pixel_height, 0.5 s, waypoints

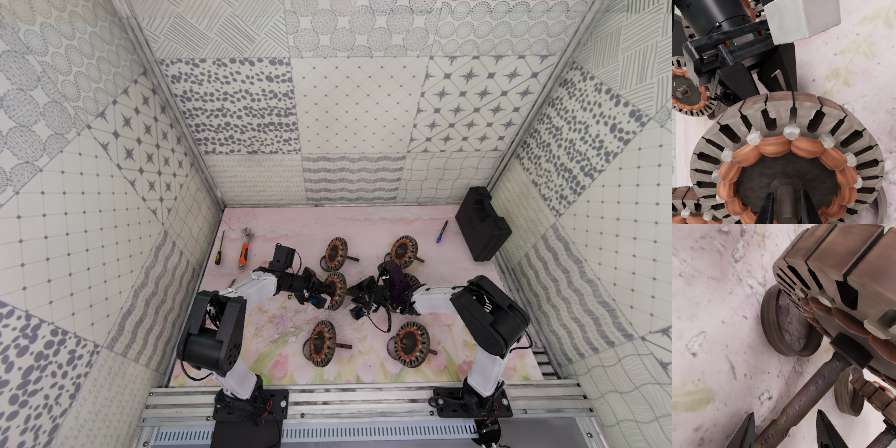R 55 870 402, -77 59 25, -36 -72 59, 35. L -35 822 396, 81 58 11, -38 65 -65, 18. Camera 906, 0 77 63, 100 0 0

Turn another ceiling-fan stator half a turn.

R353294035500501499499 L326289085500502499520
